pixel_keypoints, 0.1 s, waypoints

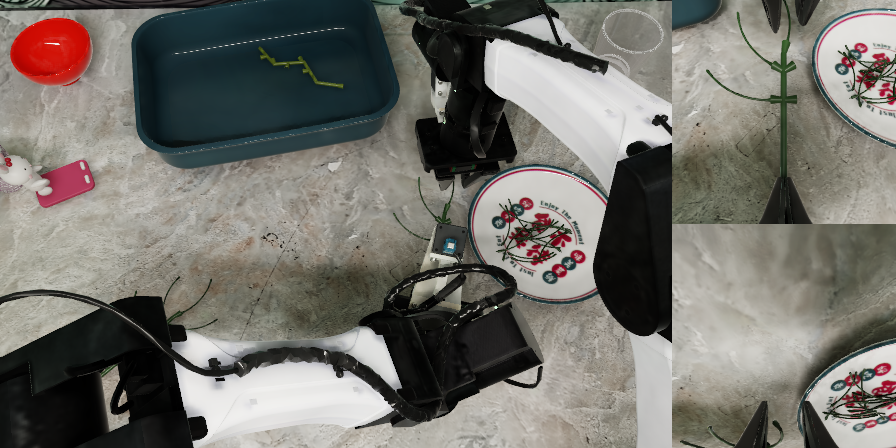R 146 -55 749, 3 47 88, 99 -13 4, 26. L 109 84 702, 16 -32 93, 97 20 -10, 4. Camera 716, -1 -45 -89

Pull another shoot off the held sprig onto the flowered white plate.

R634342497596435498636427499 L592686500602610501586606500
